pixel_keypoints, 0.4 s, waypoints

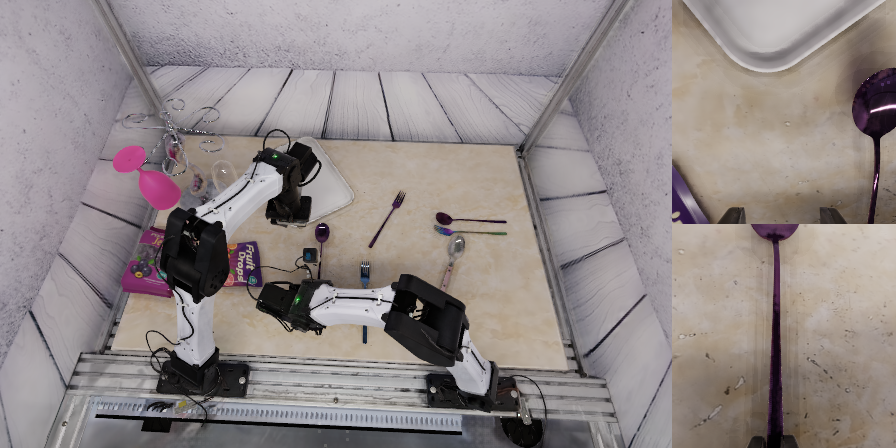R -47 152 935, 11 -20 97, 99 -1 -11, 7. L -110 -1 950, 2 47 88, 100 7 -6, 31. Camera 927, 0 -51 -86

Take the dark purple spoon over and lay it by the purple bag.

R471611469473578471481578473 L469455511483497508461495505
